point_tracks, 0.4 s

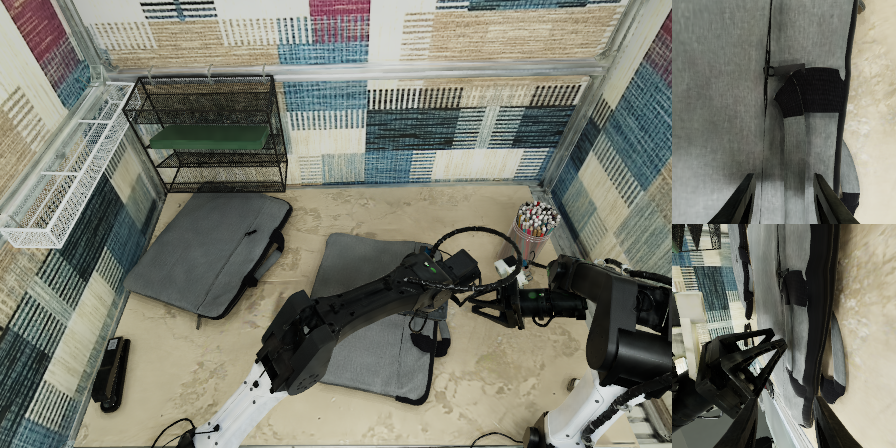R 298 171 862, -88 11 47, 42 66 62, 39. L 179 180 899, 6 30 95, 98 14 -11, 44. Camera 876, -3 -64 -77
0: (538.8, 302.9, 0.805)
1: (473.2, 296.6, 0.843)
2: (478.9, 311.6, 0.880)
10: (424.6, 298.0, 0.785)
11: (431.5, 307.2, 0.895)
12: (402.3, 302.6, 0.902)

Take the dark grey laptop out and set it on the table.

0: (538.9, 303.1, 0.805)
1: (473.3, 296.7, 0.843)
2: (479.0, 311.8, 0.880)
10: (424.5, 304.8, 0.800)
11: (432.2, 312.2, 0.911)
12: (403.3, 307.9, 0.919)
